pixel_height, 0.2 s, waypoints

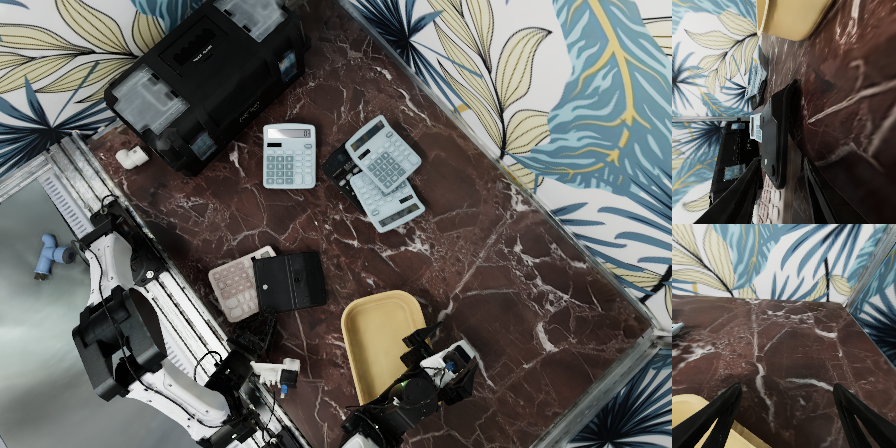R 225 828 -48, 74 40 54, 62 -9 -78, 93. L -129 875 0, 51 36 78, -1 91 -41, 46. Camera 923, 0 97 22, 100 0 0

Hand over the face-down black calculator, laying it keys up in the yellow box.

L270321051502501500499
